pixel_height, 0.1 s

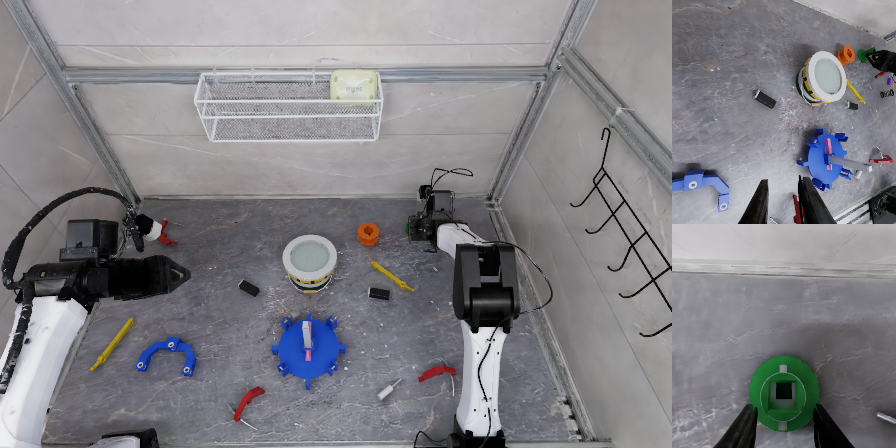R 246 846 717, -4 73 69, 100 1 5, 40. L -308 639 413, 42 74 53, 89 -45 -7, 20. Camera 885, 0 76 65, 100 0 0

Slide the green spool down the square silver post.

R418222043503499499501 L179276246500500500499
